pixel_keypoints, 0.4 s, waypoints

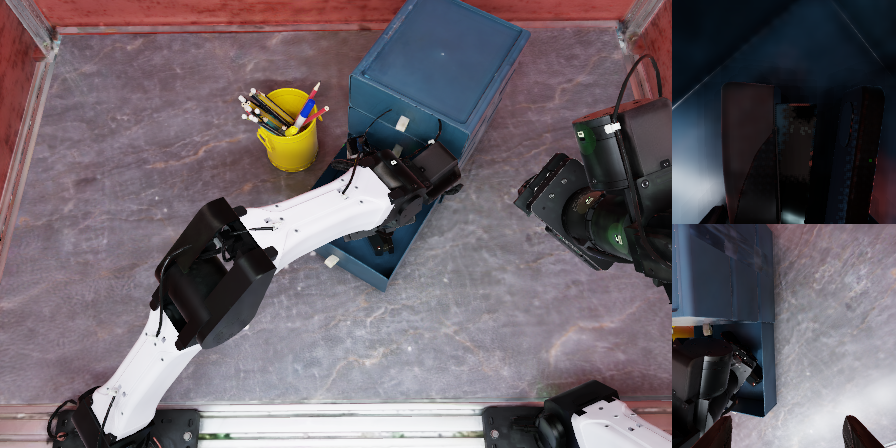R 241 -20 599, -4 -13 99, 78 61 11, 60. L 53 -17 876, -12 4 99, 95 -28 13, 63. Camera 822, -1 -39 -92

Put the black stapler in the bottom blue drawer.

R769492500688443500737505500 L542461396555456410500477412
